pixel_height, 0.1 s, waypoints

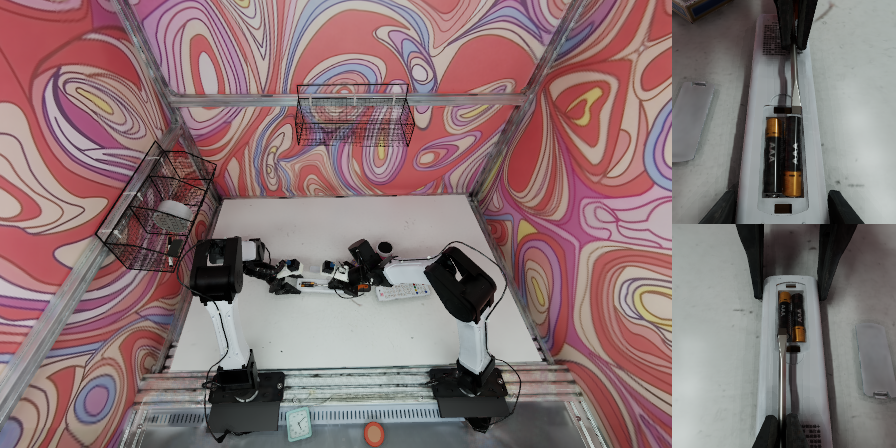R -21 854 435, -75 66 5, 5 -1 100, 4. L -138 875 449, 80 59 -6, -5 -3 -100, 50. Camera 891, -1 77 64, 100 1 0

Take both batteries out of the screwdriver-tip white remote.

R336283050496501485496 L300285015501502500459
